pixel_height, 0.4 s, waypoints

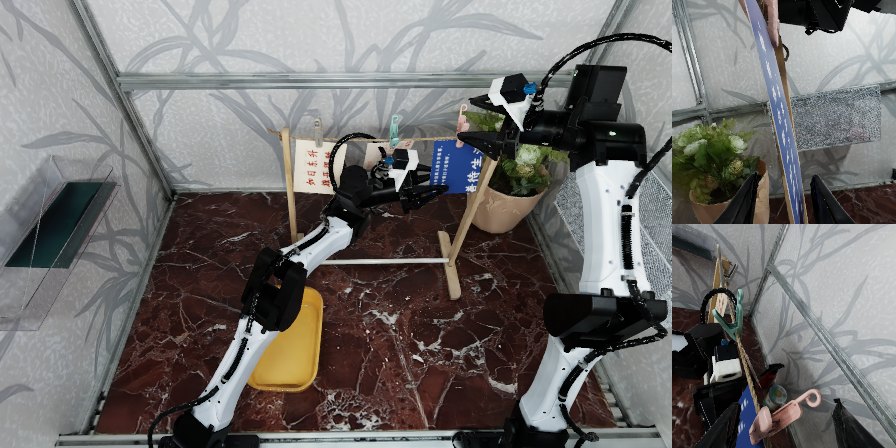R 243 404 578, -83 21 51, 38 -44 81, 68. L 221 562 584, 96 -27 -1, 3 15 -99, 40. Camera 886, 0 77 64, 100 0 0

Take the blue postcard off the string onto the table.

R465119480499502500499 L442181313500509506501
